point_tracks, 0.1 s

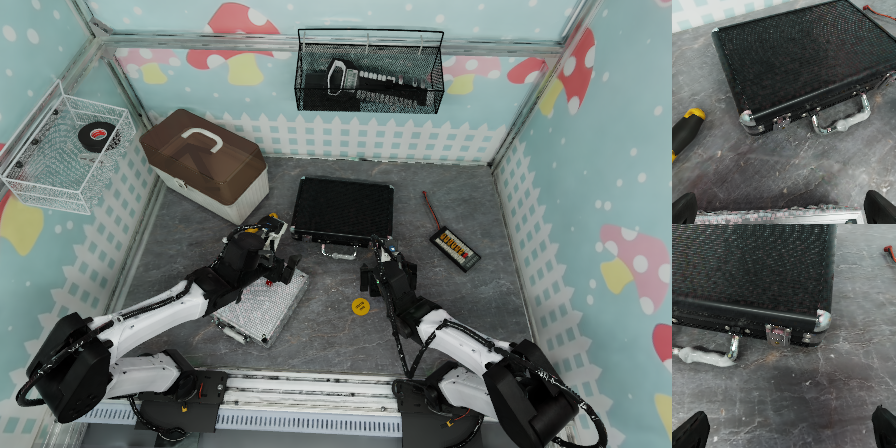R 127 112 939, -7 -38 92, 100 -6 5, 97. L -139 66 905, 41 -27 87, 86 44 -26, 97. Camera 945, 2 -53 -85
0: (394.5, 292.0, 0.828)
1: (362.1, 268.1, 0.935)
2: (406.1, 265.0, 0.942)
10: (252.3, 268.0, 0.800)
11: (300.4, 260.8, 0.889)
12: (262.8, 239.6, 0.920)

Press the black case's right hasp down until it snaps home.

done
